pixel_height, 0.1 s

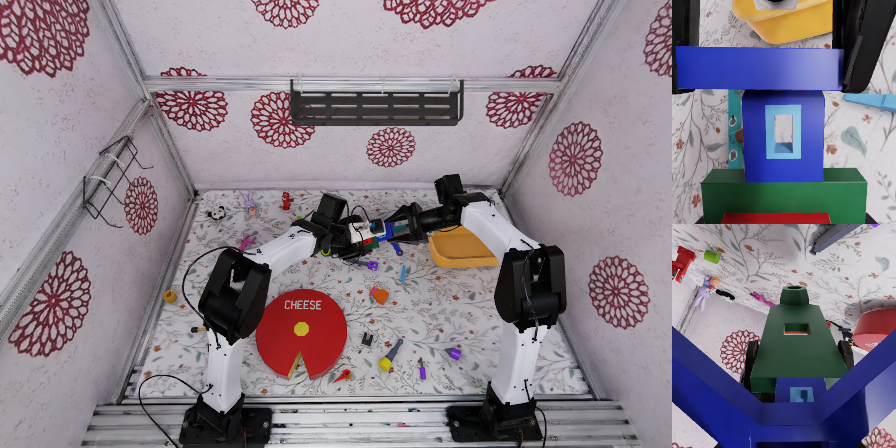R 152 707 562, -86 50 10, 11 37 -92, 48. L 88 756 566, 70 62 34, 12 37 -92, 60. Camera 885, 0 77 64, 100 0 0

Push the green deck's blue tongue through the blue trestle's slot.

R389233174499499500488 L366241127499500500488
